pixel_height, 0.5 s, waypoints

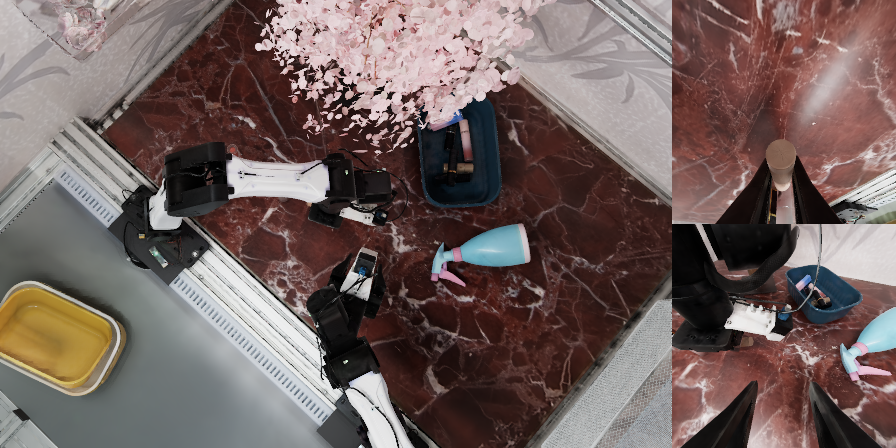R 61 1208 109, 28 54 79, 94 -1 -33, 56. L -7 1292 240, -8 100 3, -31 0 -95, 19. Camera 1336, 1 99 16, 100 -1 0

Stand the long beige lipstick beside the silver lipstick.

R364266127500500500499 L323193113499433417481
